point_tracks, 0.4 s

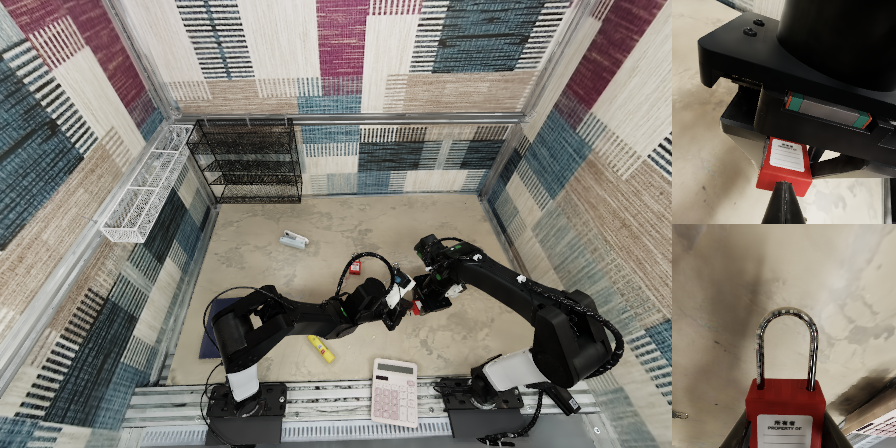R 244 237 820, -17 68 71, 31 73 -62, 39. L 204 229 797, 87 5 49, 40 52 -76, 1. Camera 884, -2 -63 -77
0: (437.9, 284.2, 0.735)
1: (415.3, 297.1, 0.839)
2: (425.2, 315.3, 0.802)
10: (374.1, 309.5, 0.738)
11: (410.6, 308.1, 0.789)
12: (406.2, 302.7, 0.804)

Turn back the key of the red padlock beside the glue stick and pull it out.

0: (437.9, 284.2, 0.734)
1: (415.9, 298.8, 0.834)
2: (423.4, 312.9, 0.806)
10: (371.5, 305.6, 0.751)
11: (408.6, 303.7, 0.799)
12: (403.9, 304.8, 0.815)
